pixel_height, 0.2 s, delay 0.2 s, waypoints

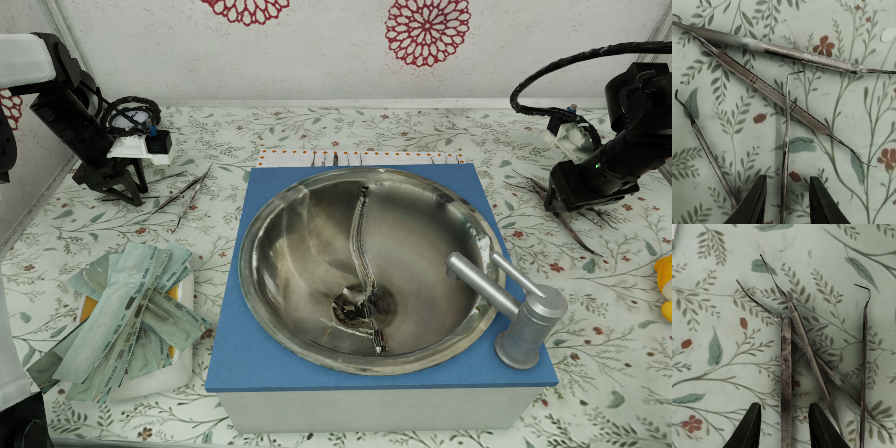R 353 452 481, -8 92 39, 97 -2 23, 34. L -351 466 532, 31 95 0, 4 -1 -100, 29. Camera 486, -1 72 70, 100 2 0

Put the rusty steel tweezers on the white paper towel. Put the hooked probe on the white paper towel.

R559213013496501499501 L140195013502502501501
